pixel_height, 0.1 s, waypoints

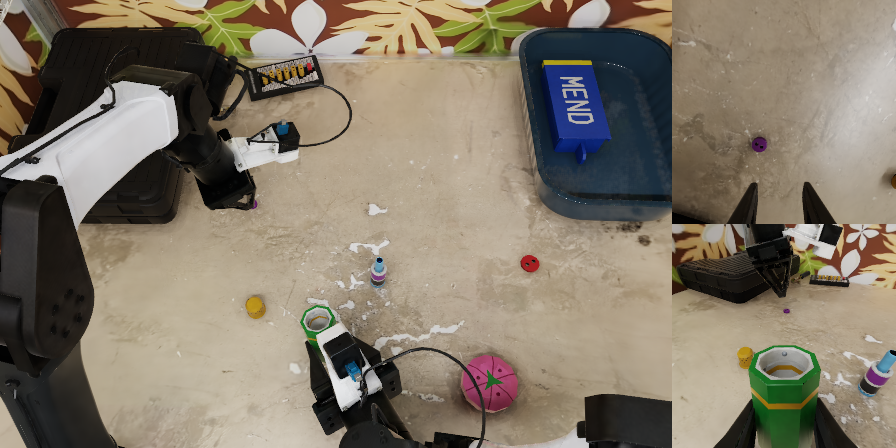R -33 623 170, -46 26 85, 88 -1 47, 39. L -160 634 393, 20 98 9, 40 0 -92, 32. Camera 703, -3 88 48, 100 4 0

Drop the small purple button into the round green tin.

R327343080500500500489 L242191065497495504499
